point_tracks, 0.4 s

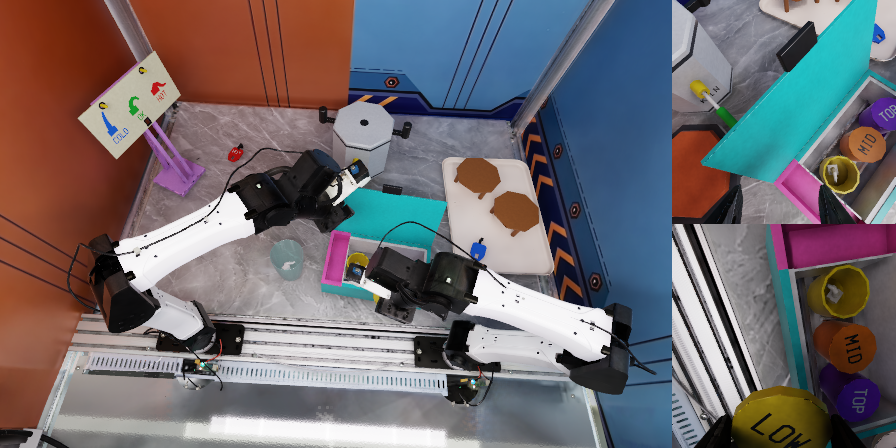R 111 152 774, -22 24 94, 35 -88 31, 58. L 15 -42 778, 53 -3 85, 52 80 -30, 49. Camera 913, 2 -46 -89
0: (411.0, 291.2, 0.661)
1: (381.9, 312.6, 0.762)
2: (393.2, 278.0, 0.786)
10: (310.1, 203.4, 0.676)
11: (351.3, 217.4, 0.768)
12: (334.6, 192.2, 0.789)

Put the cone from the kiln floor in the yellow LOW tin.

0: (393.8, 267.2, 0.678)
1: (369.5, 293.8, 0.777)
2: (382.0, 263.0, 0.804)
10: (296.9, 178.6, 0.678)
11: (349.3, 190.5, 0.750)
12: (334.0, 164.2, 0.773)
